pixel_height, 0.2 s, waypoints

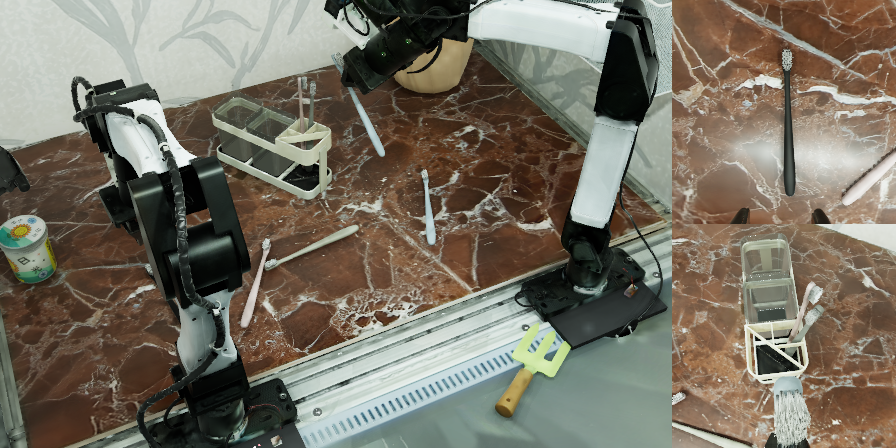R 18 702 1041, -51 73 45, 66 -1 75, 7. L -274 804 803, -8 99 13, 85 0 53, 29. Camera 968, 0 70 71, 100 0 0

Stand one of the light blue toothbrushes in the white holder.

R349072275502503503493 L149232163500500500501
